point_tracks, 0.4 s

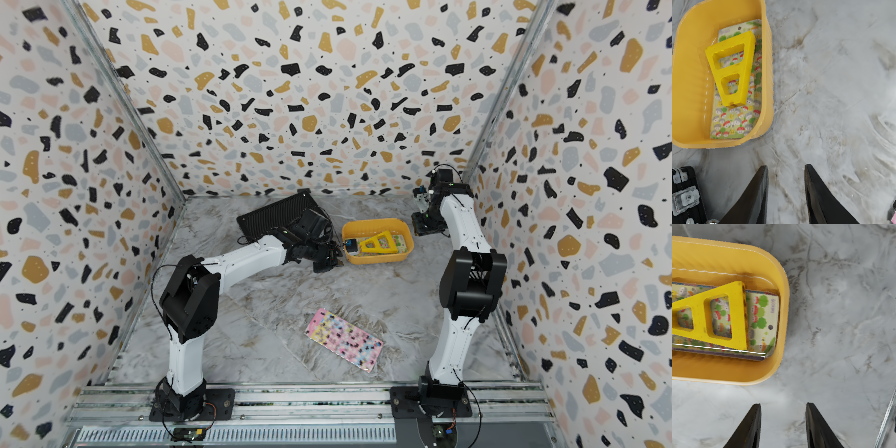R 274 24 929, -6 40 91, 98 -15 13, 31. L 11 112 895, 62 31 73, 7 90 -43, 29. Camera 880, 1 -64 -77
0: (435.7, 215.4, 0.819)
1: (414.2, 232.7, 0.925)
2: (429.2, 230.2, 0.932)
10: (313.6, 250.9, 0.808)
11: (340.3, 267.9, 0.885)
12: (339.2, 252.7, 0.906)

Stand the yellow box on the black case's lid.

0: (459.9, 219.3, 0.772)
1: (433.6, 236.9, 0.878)
2: (448.9, 234.0, 0.886)
10: (325.2, 246.3, 0.830)
11: (350.9, 261.4, 0.908)
12: (349.1, 246.4, 0.928)
